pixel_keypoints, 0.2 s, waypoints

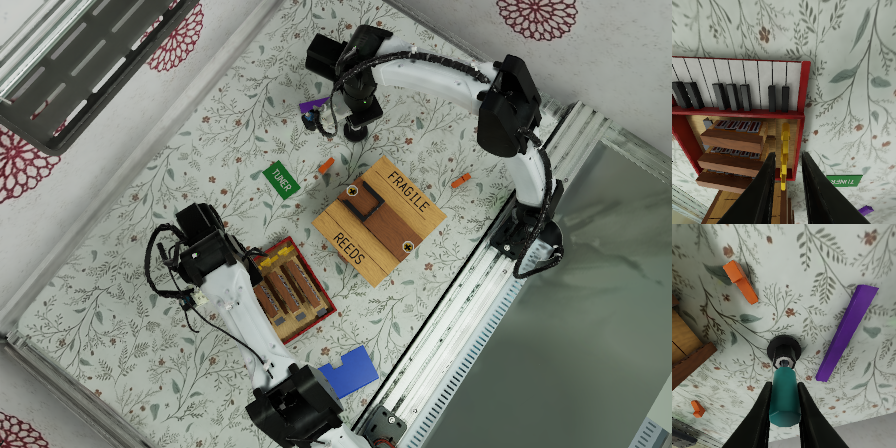R 43 -229 960, 0 18 98, -41 -90 17, 24. L -185 93 897, 0 19 98, -58 -80 15, 27. Camera 985, 0 -19 -98

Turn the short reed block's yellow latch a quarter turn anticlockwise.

R523306517523354516517335514 L393561501401554501415586500
